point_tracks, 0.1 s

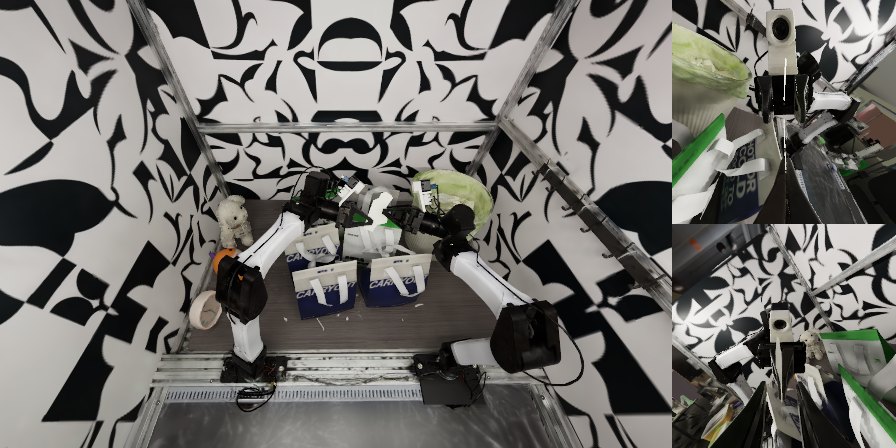R 147 -37 684, -95 -29 7, 14 -23 96, 31. L 95 -8 697, 96 28 -7, -15 26 -96, 0. Camera 893, 1 -63 -78
0: (428.0, 223.3, 0.675)
1: (387.7, 212.9, 0.659)
2: (386.5, 209.7, 0.709)
10: (329.3, 210.3, 0.706)
11: (368.4, 222.3, 0.688)
12: (368.5, 220.6, 0.707)

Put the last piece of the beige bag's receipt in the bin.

0: (425.7, 220.4, 0.673)
1: (385.0, 209.5, 0.659)
2: (384.4, 206.4, 0.705)
10: (329.3, 210.3, 0.706)
11: (368.3, 222.2, 0.687)
12: (368.4, 220.5, 0.707)
